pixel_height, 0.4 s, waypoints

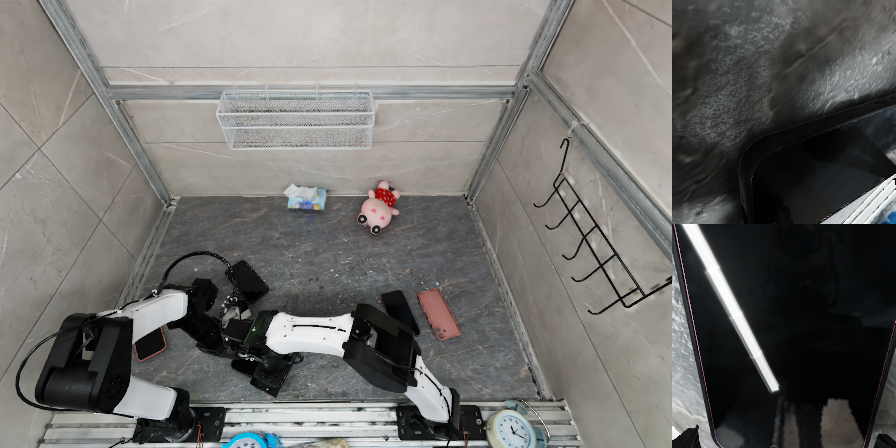R -139 863 226, -1 100 -5, 39 5 92, 80. L -260 866 270, 49 84 -24, 78 -54 -30, 0. Camera 888, 0 77 64, 100 0 0

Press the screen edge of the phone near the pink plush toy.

R281372025500500500499 L236358006502503505500
